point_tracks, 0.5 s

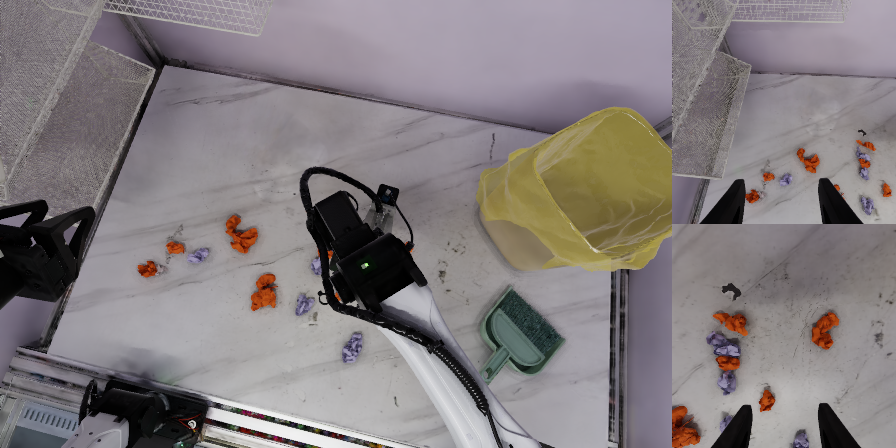R 57 51 634, 13 -3 99, 95 30 -11, 46. L -301 -11 398, 13 -61 78, 99 16 -4, 46. Camera 770, 0 -26 -97
0: (365.1, 262.6, 0.515)
1: (350.6, 247.5, 0.638)
2: (386.7, 259.1, 0.630)
10: (-42.1, 298.9, 0.305)
11: (90.0, 219.0, 0.397)
12: (32.0, 209.4, 0.400)

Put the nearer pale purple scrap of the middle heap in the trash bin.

0: (328.4, 264.9, 0.543)
1: (318.5, 253.5, 0.666)
2: (352.9, 265.8, 0.660)
10: (-42.2, 299.0, 0.305)
11: (90.2, 219.0, 0.397)
12: (31.8, 209.4, 0.399)
